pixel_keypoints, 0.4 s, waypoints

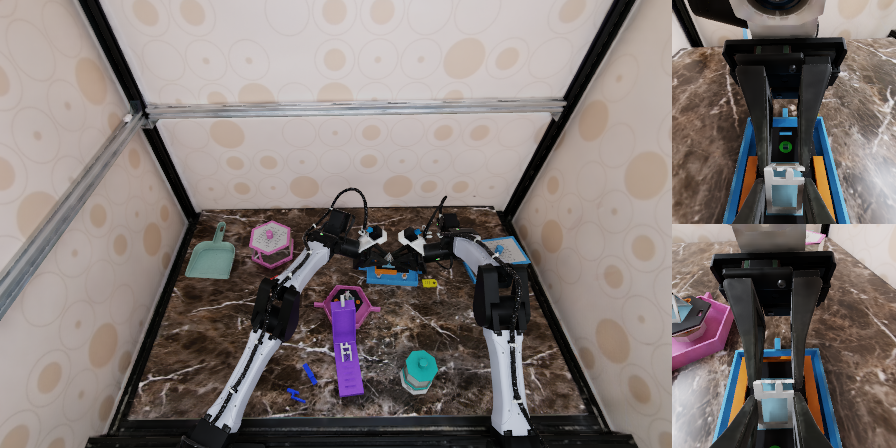R 180 107 1039, -92 20 34, 9 -73 68, 25. L 147 105 1041, 93 29 21, -9 75 -66, 25. Camera 907, -1 -67 -74

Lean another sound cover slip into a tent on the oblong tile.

R598542500558567491558539509 L511535499547566491547537508
